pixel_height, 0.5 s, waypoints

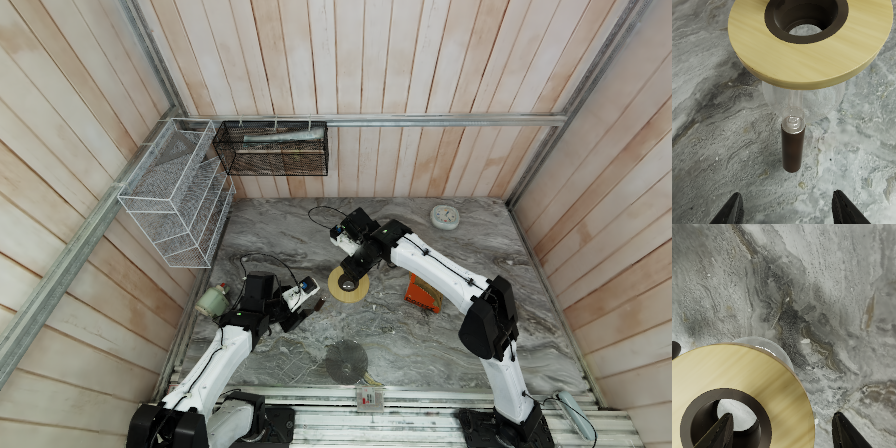R 29 745 438, -28 93 25, 68 0 74, 59. L -110 776 340, 55 70 46, 54 12 -83, 53. Camera 892, -2 78 62, 100 3 0

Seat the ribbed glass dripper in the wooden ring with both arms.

R363282179489506512478 L305304116500500500501
